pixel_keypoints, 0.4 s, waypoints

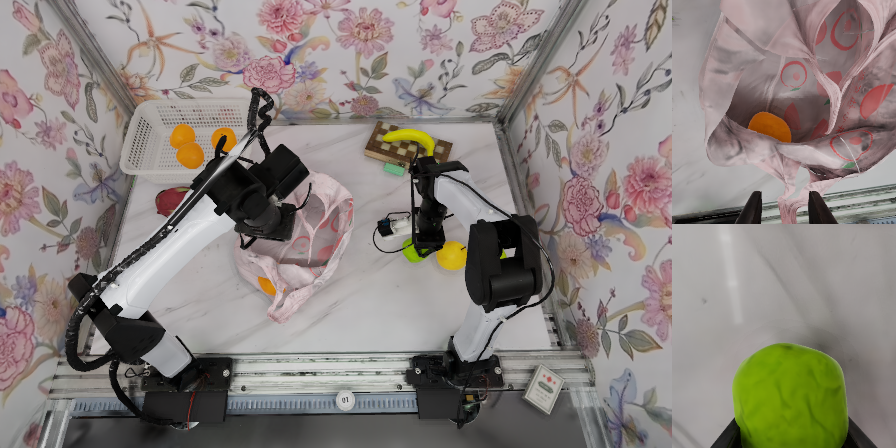R 213 53 941, -1 61 79, 0 -79 61, 50. L -123 9 756, 4 23 97, 99 14 -7, 30. Camera 931, -1 -46 -89

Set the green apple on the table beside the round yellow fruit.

R594496520587556516583527513 L425484500450510500428504500
